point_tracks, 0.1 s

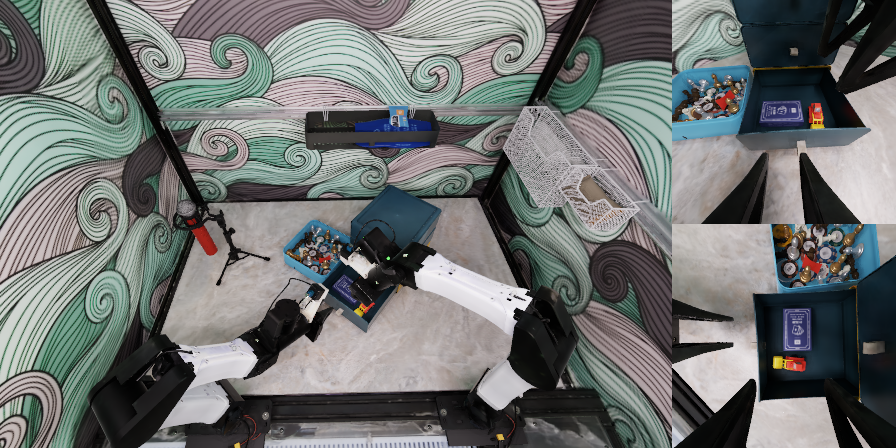R 73 168 818, -31 38 87, 66 -57 49, 70. L -32 229 837, 61 -22 76, 74 51 -44, 32. Camera 871, -1 -65 -76
0: (383.0, 275.9, 0.714)
1: (352.6, 297.7, 0.796)
2: (373.2, 275.4, 0.840)
10: (293.5, 327.7, 0.746)
11: (331.5, 312.8, 0.826)
12: (317.9, 301.0, 0.849)

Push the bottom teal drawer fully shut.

0: (399.1, 280.3, 0.705)
1: (367.5, 302.9, 0.787)
2: (386.9, 279.3, 0.831)
10: (299.4, 336.3, 0.745)
11: (335.3, 318.2, 0.828)
12: (320.6, 307.2, 0.850)
